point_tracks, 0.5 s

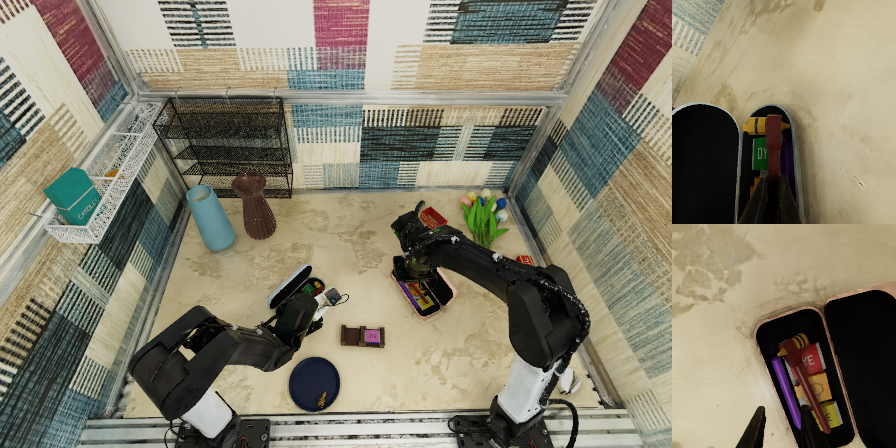R 195 141 914, -1 41 91, 99 -9 5, 26. L -73 206 917, 16 -27 95, 57 81 13, 7. Camera 875, -1 -63 -77
0: (418.6, 262.6, 0.804)
1: (399.9, 277.1, 0.913)
2: (416.5, 275.4, 0.915)
10: (297.2, 324.2, 0.803)
11: (311.9, 303.9, 0.919)
12: (306.1, 296.0, 0.916)

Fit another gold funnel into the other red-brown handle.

10: (296.4, 324.7, 0.803)
11: (309.3, 302.4, 0.919)
12: (305.0, 296.8, 0.916)
